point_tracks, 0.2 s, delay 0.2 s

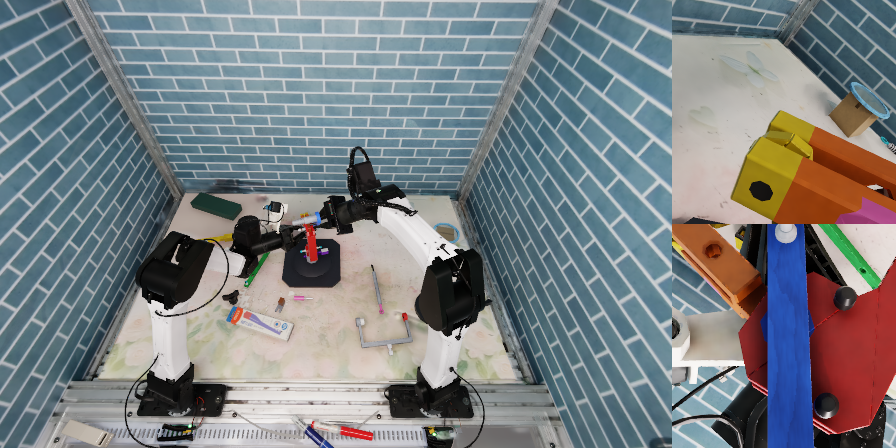R -52 -2 817, -79 26 56, 24 97 -11, 14. L -97 20 942, 87 -29 41, 46 15 -88, 14. Camera 861, 1 -65 -76
0: (353.1, 210.8, 0.750)
1: (315.5, 217.3, 0.819)
2: (318.4, 229.2, 0.815)
10: (268.7, 242.1, 0.893)
11: (307.3, 231.1, 0.927)
12: (303.3, 229.4, 0.957)

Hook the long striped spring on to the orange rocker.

0: (353.1, 210.9, 0.750)
1: (316.1, 219.7, 0.818)
2: (317.8, 226.8, 0.816)
10: (268.1, 242.1, 0.892)
11: (307.3, 231.6, 0.922)
12: (302.1, 229.3, 0.960)
